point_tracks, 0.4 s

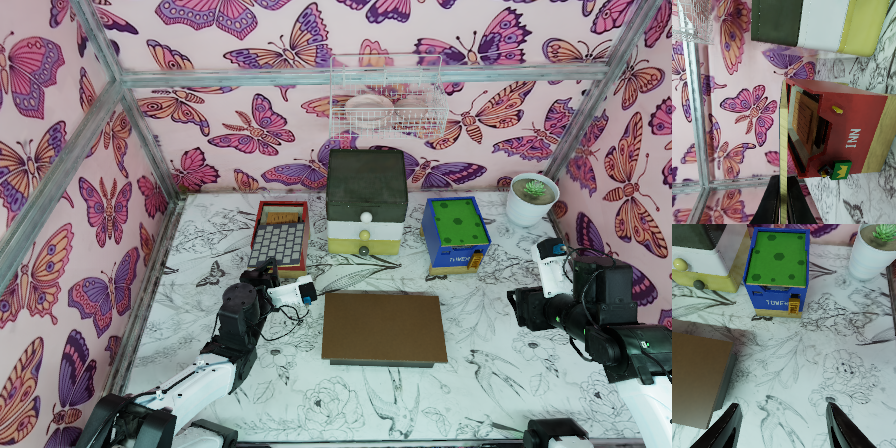R 357 131 731, -10 -10 99, 99 -12 8, 61. L -140 89 859, 16 -63 76, 10 78 62, 4. Camera 906, -1 -64 -77
0: (572.5, 315.4, 0.612)
1: (507.2, 297.2, 0.728)
2: (548.3, 291.6, 0.734)
10: (254.7, 308.1, 0.768)
11: (273.3, 268.4, 0.866)
12: (271.0, 260.6, 0.852)

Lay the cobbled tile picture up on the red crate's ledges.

0: (572.4, 315.4, 0.612)
1: (507.3, 297.3, 0.728)
2: (548.2, 291.6, 0.734)
10: (254.6, 308.6, 0.768)
11: (273.1, 268.7, 0.866)
12: (271.3, 262.1, 0.854)
